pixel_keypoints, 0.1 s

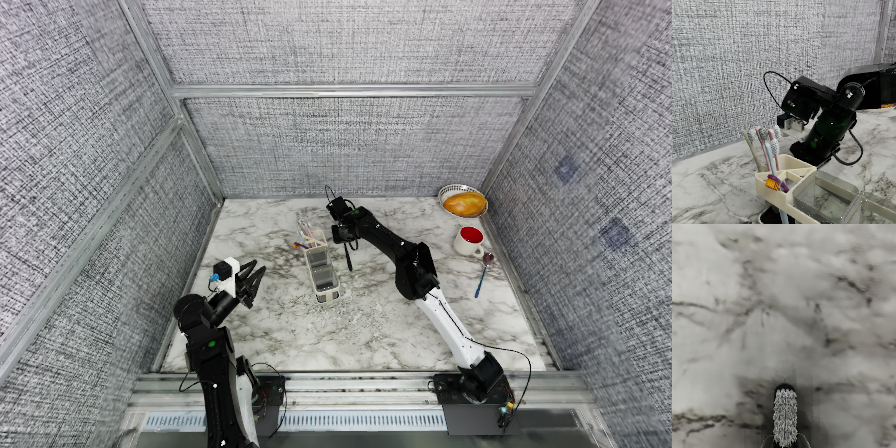R 30 51 1055, -8 25 97, 98 -14 12, 6. L -205 113 699, 56 -66 50, 83 43 -36, 29. Camera 853, -1 -65 -76

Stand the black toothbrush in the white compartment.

R511507482504517484508516483 L386621500430573498414557502
